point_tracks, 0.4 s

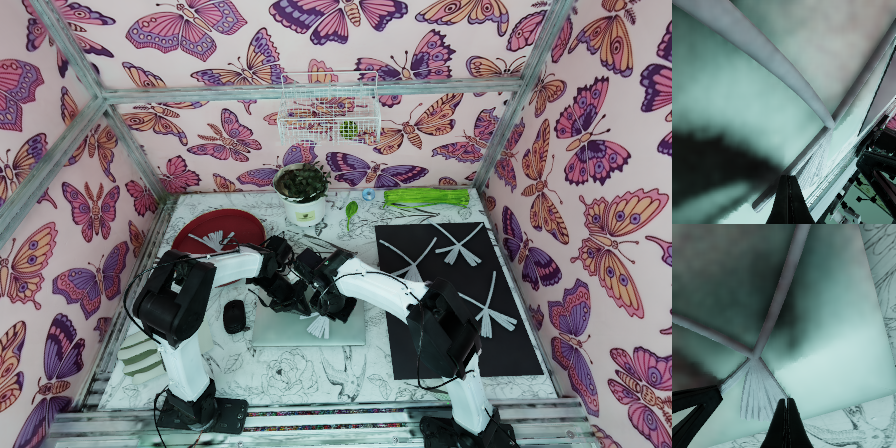R -8 240 863, -2 60 80, 88 39 -27, 0. L -79 242 897, 62 67 41, 75 -34 -57, 0. Camera 881, -2 -62 -78
0: (333.4, 295.8, 0.767)
1: (329.6, 313.1, 0.866)
2: (336.2, 316.6, 0.860)
10: (277.0, 286.1, 0.848)
11: (309.8, 311.4, 0.891)
12: (304.7, 312.7, 0.902)

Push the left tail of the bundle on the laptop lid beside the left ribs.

0: (338.5, 269.5, 0.810)
1: (332.5, 288.7, 0.909)
2: (338.9, 291.9, 0.904)
10: (276.7, 288.7, 0.853)
11: (307.8, 314.5, 0.898)
12: (302.6, 315.8, 0.909)
